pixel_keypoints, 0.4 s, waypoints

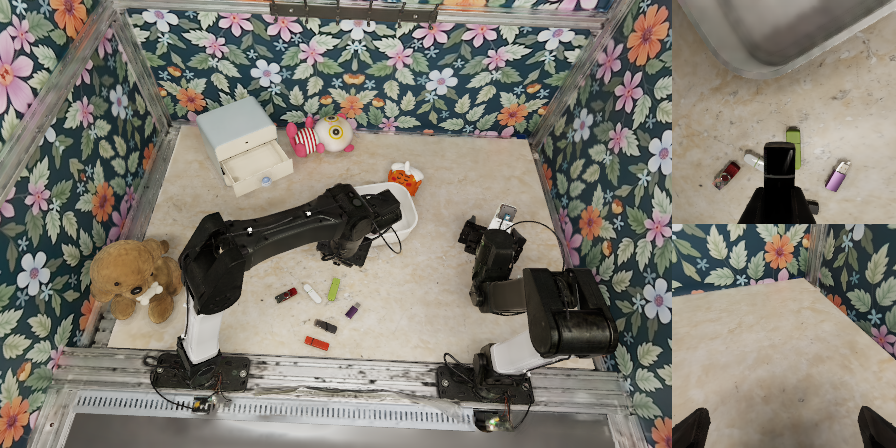R 385 7 1009, 35 -58 74, 93 32 -19, 92. L 9 71 920, -10 34 93, 93 37 -4, 16. Camera 944, 2 -54 -84

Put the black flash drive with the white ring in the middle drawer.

R652550500 L456418499461459499454450501
